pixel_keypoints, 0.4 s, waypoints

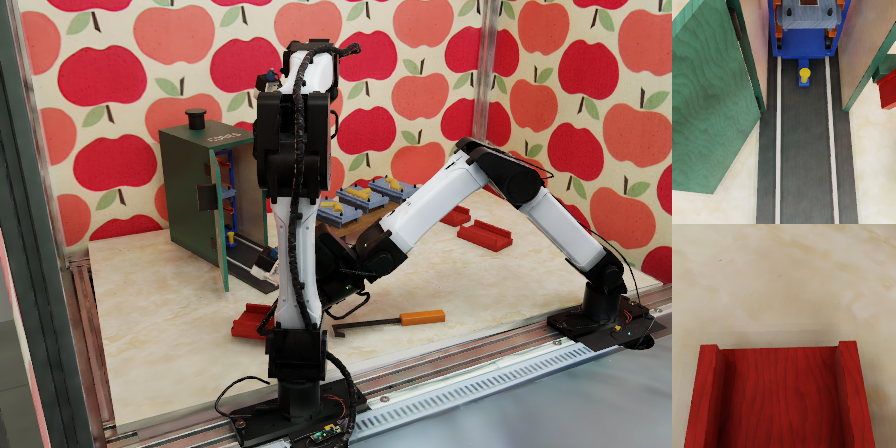R -118 173 1116, -77 47 44, 26 -40 88, 64. L -116 -140 1177, -50 46 73, 71 -27 65, 79. Camera 632, 0 -92 -40

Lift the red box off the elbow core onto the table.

R482611500422667502436634494 L468334500457382499419397502
